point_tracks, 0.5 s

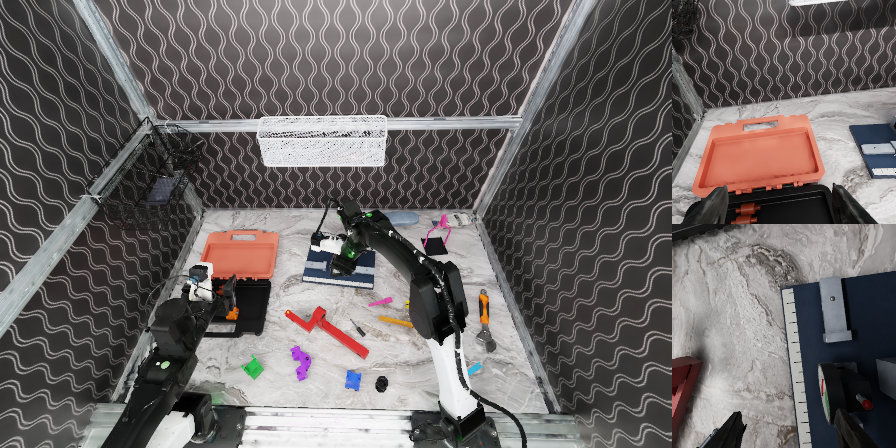R 0 130 880, -42 56 71, 25 -69 68, 59. L -303 142 745, 9 -60 79, 99 11 -3, 69. Camera 870, -3 -66 -75
0: (354.2, 246.5, 0.795)
1: (332.9, 276.5, 0.853)
2: (339.2, 256.3, 0.907)
10: (198.1, 318.1, 0.650)
11: (236.7, 280.4, 0.744)
12: (203.0, 276.4, 0.746)

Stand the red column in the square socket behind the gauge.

0: (335.5, 260.7, 0.735)
1: (320.8, 290.7, 0.806)
2: (331.7, 272.3, 0.849)
10: (198.1, 318.1, 0.650)
11: (236.7, 280.4, 0.744)
12: (202.9, 276.4, 0.746)
